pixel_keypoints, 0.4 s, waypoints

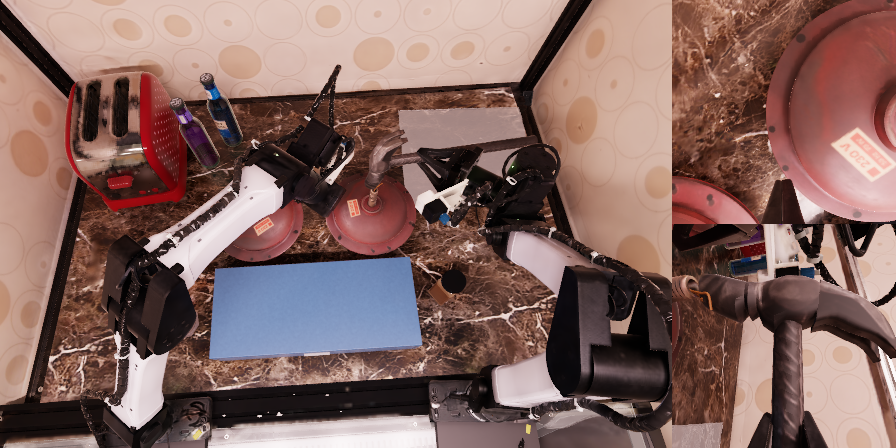R 164 -123 697, -80 -50 33, 0 -55 -83, 19. L -20 -59 786, 26 8 96, 79 55 -26, 0. Camera 800, -2 -39 -92

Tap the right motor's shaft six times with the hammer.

R652439477587401449589391468 L475450521495470518488462518
